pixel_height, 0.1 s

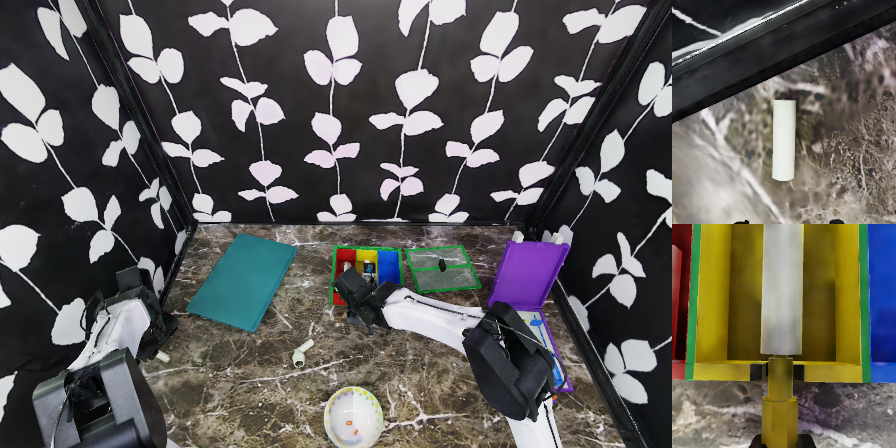R 70 790 451, 3 86 51, 100 1 -7, 14. L -428 747 343, -30 95 13, 42 0 91, 36. Camera 836, -1 72 70, 100 1 0

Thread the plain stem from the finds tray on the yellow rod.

R367315051500500501486 L156344089500500500501
